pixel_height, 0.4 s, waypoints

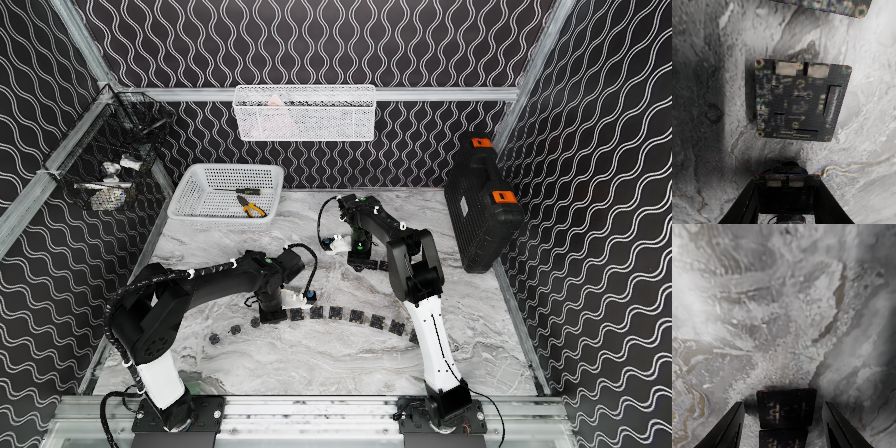R 72 865 547, 2 100 -2, 13 2 99, 56. L -170 852 363, -4 100 1, 21 2 -98, 37. Camera 879, 0 78 63, 100 0 0

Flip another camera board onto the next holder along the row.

R359261013501500500475 L275316027499500500526
